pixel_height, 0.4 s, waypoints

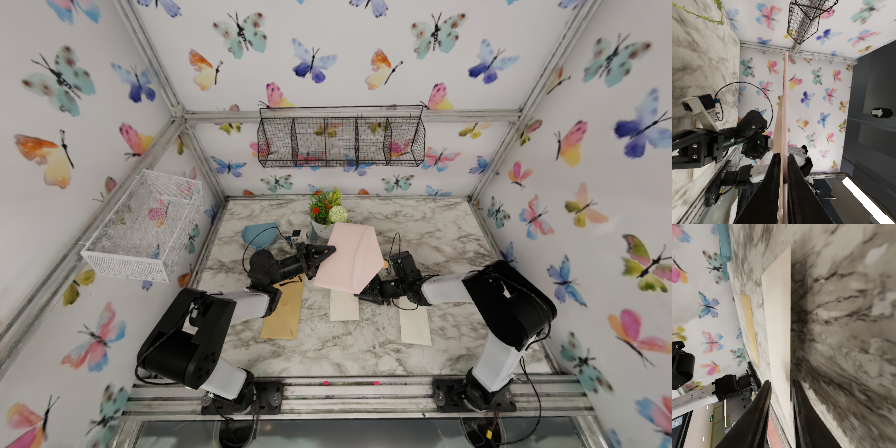R 78 766 325, -85 52 6, 52 85 -5, 20. L -16 567 366, 93 -10 36, -13 -99 6, 5. Camera 796, 0 77 63, 100 0 0

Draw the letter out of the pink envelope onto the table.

R372292058502503510494 L328257207502497512495
